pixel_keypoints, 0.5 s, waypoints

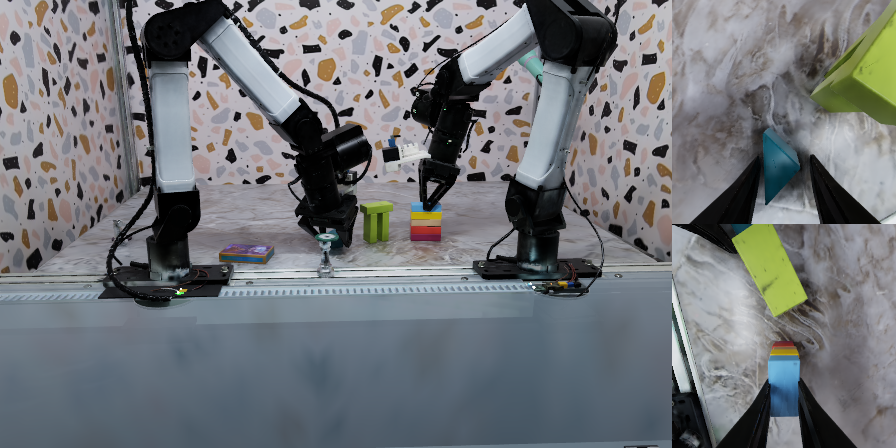R 181 -43 1105, -25 93 28, 3 -28 96, 27. L -2 28 1070, 20 74 64, 90 11 -42, 50. Camera 347, 0 -96 -28

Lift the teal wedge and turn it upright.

R609380500593473489589460510 L485449501504522510495520491
